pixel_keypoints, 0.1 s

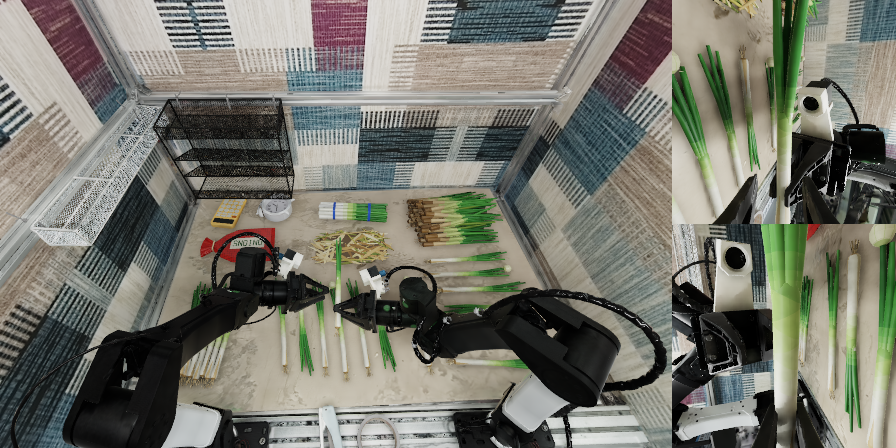R 11 204 703, -97 0 25, 19 63 75, 13. L -38 169 717, 93 10 36, 34 -60 -73, 33. Camera 798, -1 -63 -78

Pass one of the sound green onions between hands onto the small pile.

R555634501504624506506631498 L448601521499594520492608520
